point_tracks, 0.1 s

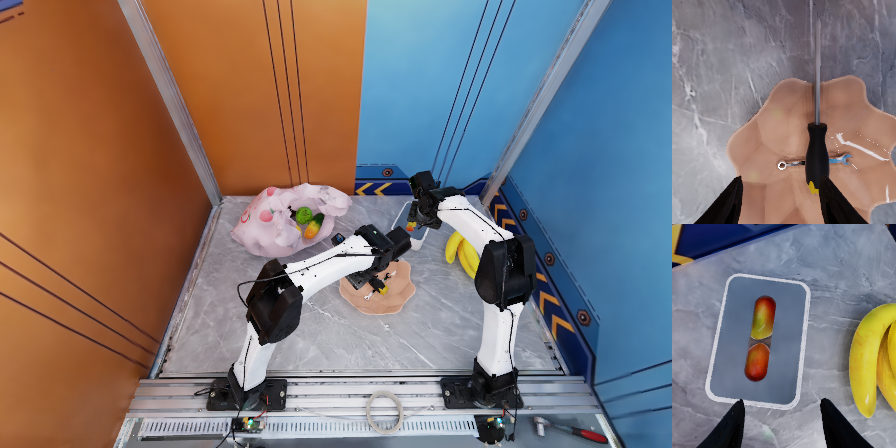R 300 -16 964, 22 16 96, 92 28 -26, 56. L 60 142 830, -18 32 93, 72 -60 35, 56. Camera 876, 0 -65 -76
0: (427.1, 212.0, 0.849)
1: (413.1, 216.2, 0.974)
2: (435.5, 222.2, 0.954)
10: (368.1, 264.8, 0.719)
11: (365.3, 264.0, 0.843)
12: (347.3, 281.2, 0.817)

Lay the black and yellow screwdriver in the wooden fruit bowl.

0: (427.2, 212.0, 0.849)
1: (413.1, 216.2, 0.974)
2: (435.5, 222.3, 0.954)
10: (362.3, 263.0, 0.700)
11: (360.6, 262.2, 0.825)
12: (342.3, 280.0, 0.799)
